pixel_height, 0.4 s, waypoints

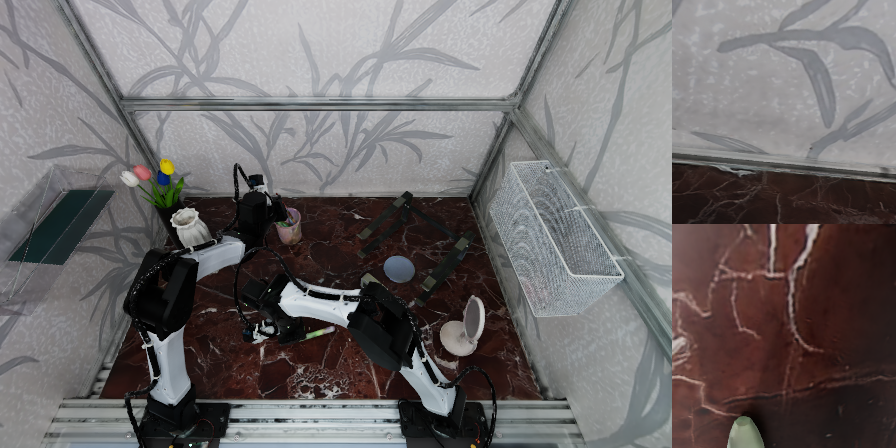R -117 847 320, 3 100 6, -28 -5 96, 43. L -182 702 681, 18 30 94, 95 -30 -9, 6. Camera 885, 0 77 64, 100 0 0

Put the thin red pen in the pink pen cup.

R297339007496499493501 L281209139495500501515
